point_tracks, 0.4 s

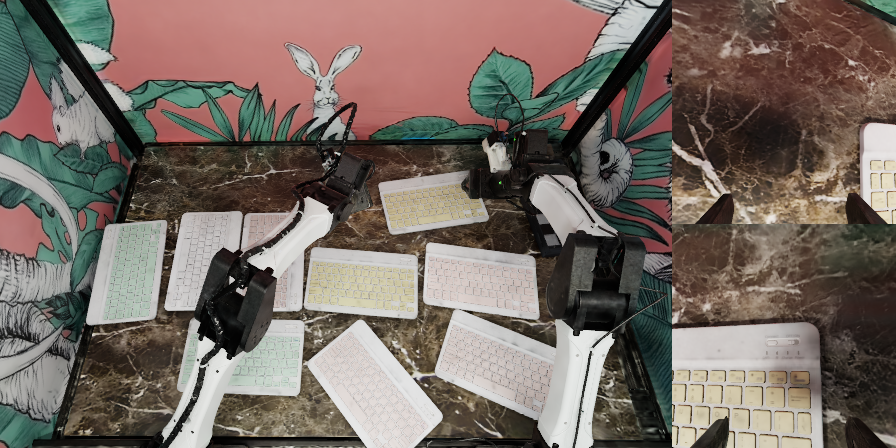R 342 -93 977, -24 -5 97, 97 -2 24, 66. L 27 -61 953, 13 -13 98, 93 -32 -17, 66. Camera 865, -2 -48 -88
0: (510.3, 182.9, 0.860)
1: (461.6, 185.3, 0.966)
2: (493.1, 185.3, 0.987)
10: (341.4, 201.9, 0.835)
11: (364.6, 191.8, 0.946)
12: (330.5, 204.0, 0.960)

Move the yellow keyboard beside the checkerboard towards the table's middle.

0: (510.4, 181.7, 0.867)
1: (461.1, 186.0, 0.971)
2: (491.6, 186.4, 0.994)
10: (345.0, 202.8, 0.842)
11: (367.5, 194.6, 0.953)
12: (333.7, 206.8, 0.967)
